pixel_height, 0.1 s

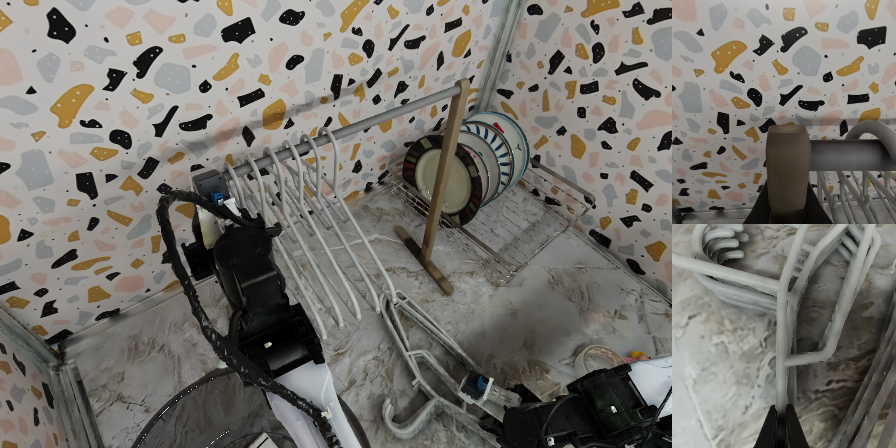R 266 808 230, -41 88 24, 51 0 86, 6. L -172 454 409, -50 1 86, 86 1 50, 17. Camera 870, 1 77 64, 100 -1 0

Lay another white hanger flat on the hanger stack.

R489422057502501498494 L206206416500500500483
